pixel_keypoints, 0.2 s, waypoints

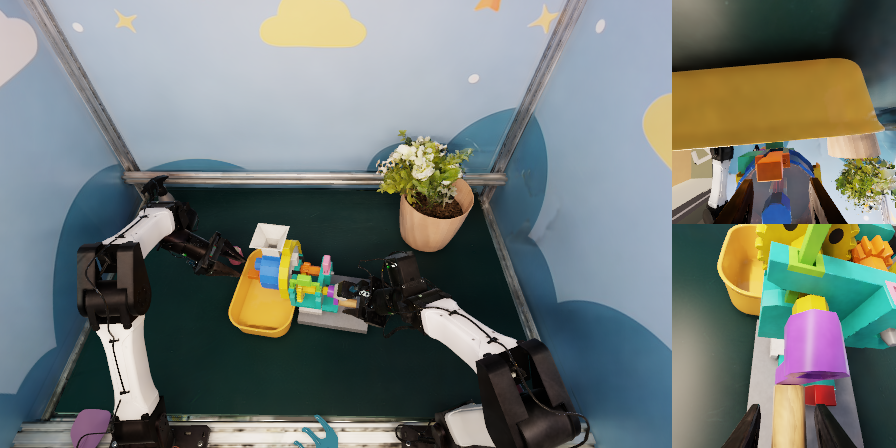R 33 191 863, -73 18 66, 15 -90 41, 41. L -258 111 933, 81 45 39, 18 -81 56, 41. Camera 898, 0 -63 -77

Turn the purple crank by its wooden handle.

R555615500512639498515597502 L357535491406550487398581481
